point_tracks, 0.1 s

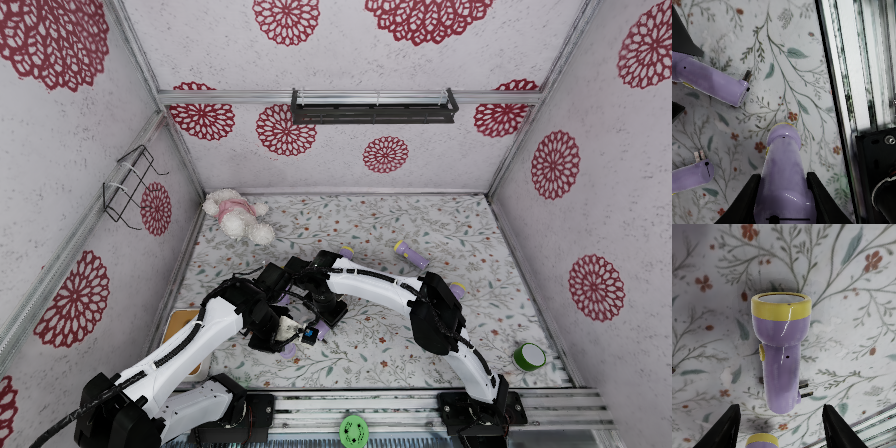R -28 253 845, 2 64 77, 75 50 -43, 59. L -131 286 755, 24 63 74, -26 77 -58, 37. Camera 888, 0 -64 -77
0: (324.0, 296.0, 0.752)
1: (315.6, 307.0, 0.861)
2: (336.8, 325.0, 0.828)
10: (262.8, 320.7, 0.667)
11: (278.7, 352.0, 0.739)
12: (287.0, 328.9, 0.772)

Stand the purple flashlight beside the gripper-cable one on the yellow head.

0: (324.7, 295.6, 0.752)
1: (317.8, 305.8, 0.863)
2: (338.9, 324.0, 0.828)
10: (260.6, 322.0, 0.660)
11: (279.6, 348.7, 0.737)
12: (282.8, 340.4, 0.750)
